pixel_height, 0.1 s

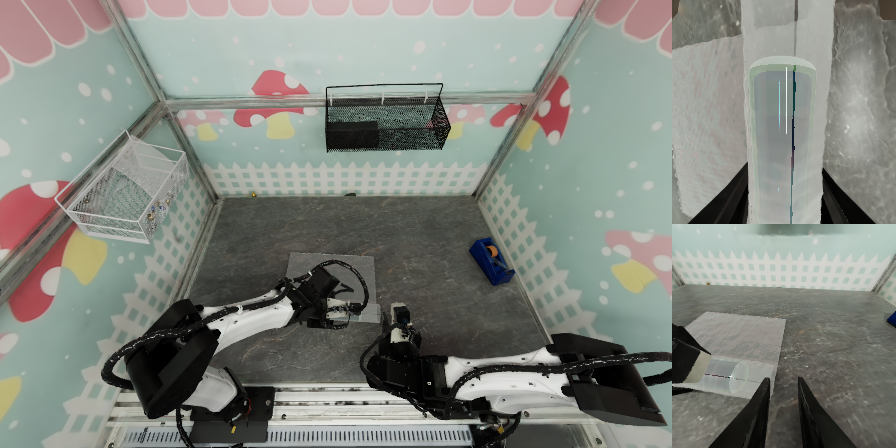R 148 695 243, -7 33 94, 100 -2 8, 28. L -18 763 285, 33 91 25, -6 28 -96, 54. Camera 796, 0 77 63, 100 0 0

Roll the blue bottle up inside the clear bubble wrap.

R391317101500500500501 L335299063467495491488
